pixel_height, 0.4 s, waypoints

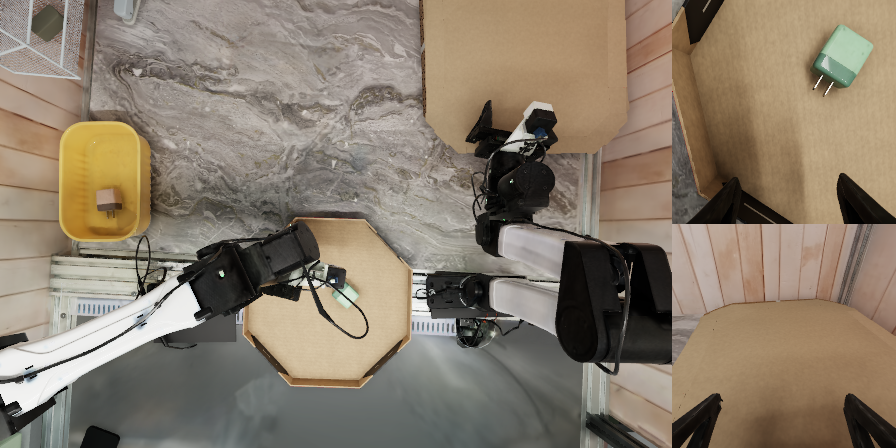R 333 632 224, 20 17 96, 98 -3 -20, 93. L -71 652 -66, 32 95 -6, -17 0 -98, 69. Camera 739, 0 100 2, 100 0 0

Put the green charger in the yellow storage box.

R513112107 L346299081500552499502
